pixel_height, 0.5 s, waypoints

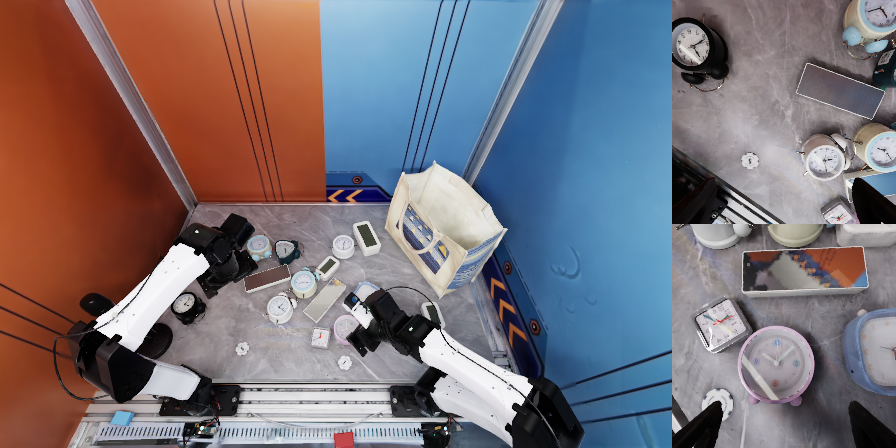R 69 813 295, -44 83 35, 64 1 77, 93. L -289 690 380, -16 97 20, 77 0 64, 94. Camera 901, 0 76 65, 100 0 0

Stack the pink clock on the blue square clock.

R358330086495507492501 L232280210500500500501
